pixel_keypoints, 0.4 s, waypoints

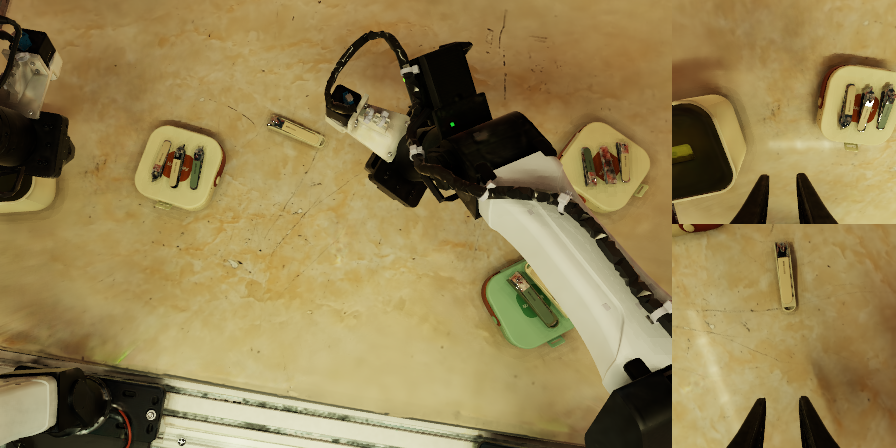R 55 -82 700, -39 -6 92, 50 -85 16, 23. L -332 -88 654, 3 0 100, 99 15 -3, 19. Camera 767, 0 -18 -98

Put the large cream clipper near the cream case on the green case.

R520324548479371543491333542 L157366499240394499205385500
